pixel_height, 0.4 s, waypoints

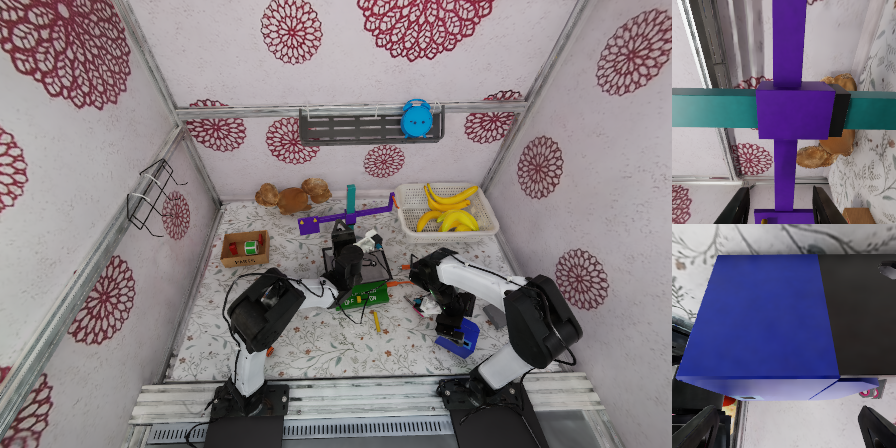R 344 786 278, 51 80 -31, 53 -1 85, 90. L 0 674 551, -18 1 98, 2 100 0, 42. Camera 881, -1 77 64, 100 2 0

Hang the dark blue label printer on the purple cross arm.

R465333072493499488501 L339228207500500500499
